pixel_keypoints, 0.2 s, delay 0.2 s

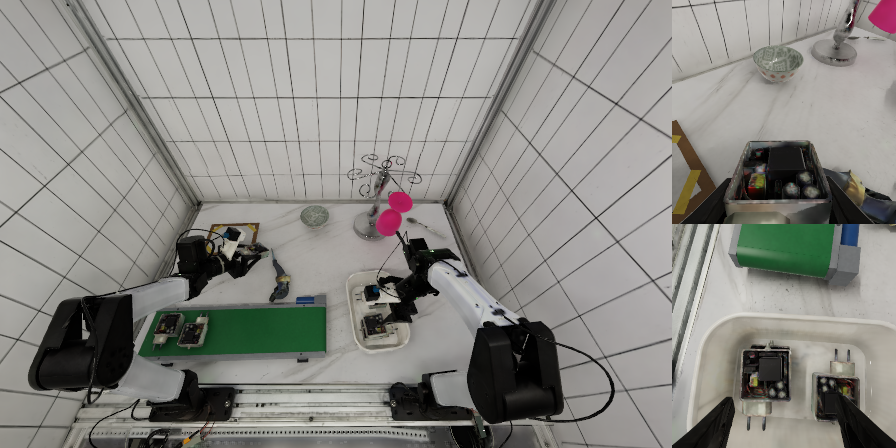R 129 237 694, -53 62 58, -17 -75 64, 77. L -278 96 808, 61 -22 76, 75 47 -46, 59. Camera 800, 0 -65 -76

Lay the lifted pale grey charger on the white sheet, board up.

R581608492559665493547610502 L376545534413529549399518530
